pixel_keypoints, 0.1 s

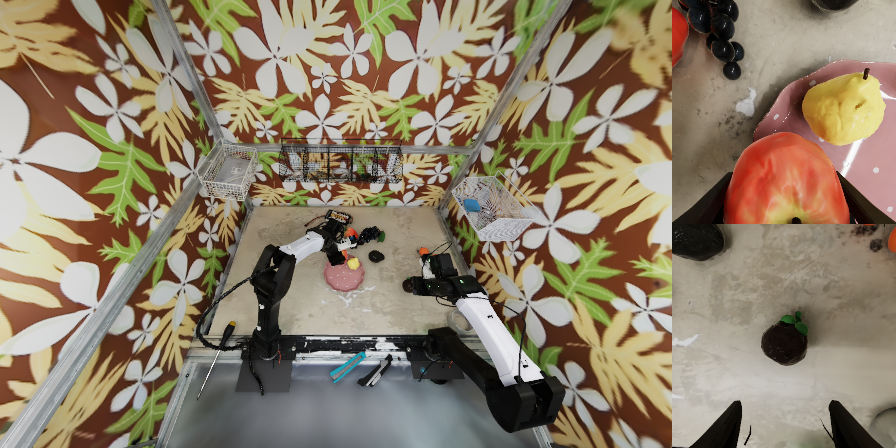R 330 244 786, -6 29 95, 100 5 5, 65. L 15 152 944, 35 46 81, 35 74 -58, 66. Camera 885, 0 -63 -77

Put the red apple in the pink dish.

R600593500572592500596593500 L493537506504558515502546491
